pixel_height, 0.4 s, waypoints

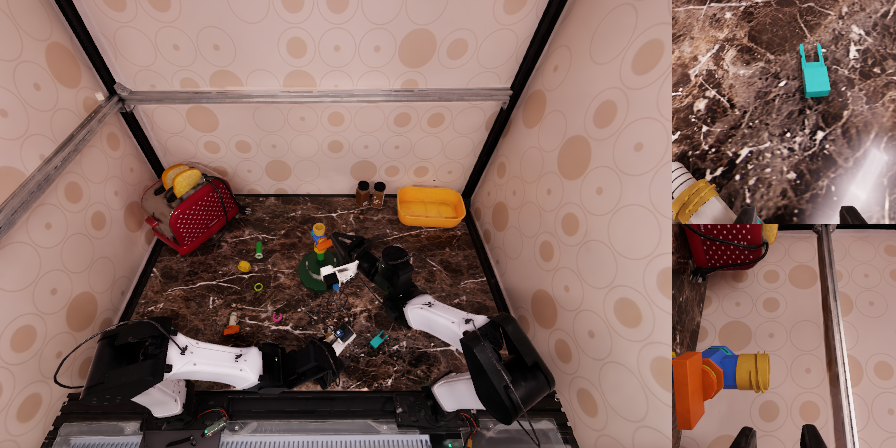R 7 634 478, -72 0 70, 1 -100 1, 23. L 15 819 249, 59 69 42, 60 -3 -80, 40. Camera 878, 1 77 64, 100 -1 0

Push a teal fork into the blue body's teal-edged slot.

R337240244500500500501 L360350057501491505499
